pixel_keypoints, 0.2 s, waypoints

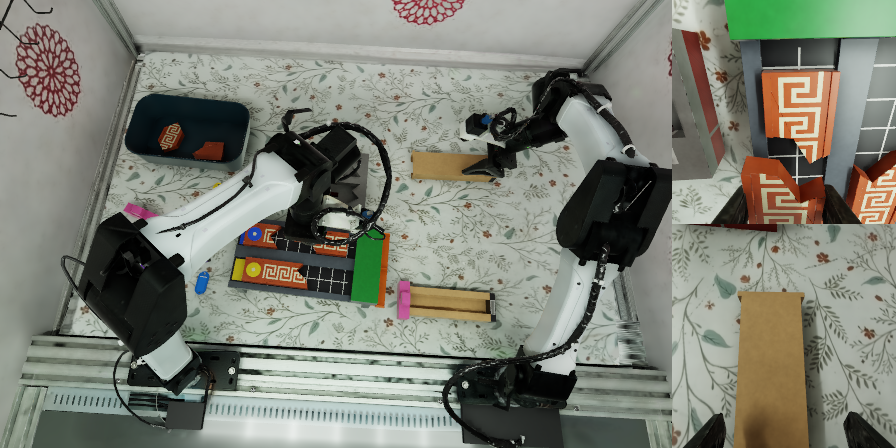R 289 -153 846, -66 18 73, 6 -96 28, 78. L -46 9 733, 2 38 93, -14 92 -37, 45. Camera 800, 2 -33 -94

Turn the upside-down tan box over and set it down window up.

R688372507635434502632372510 L468474512469536509473501504
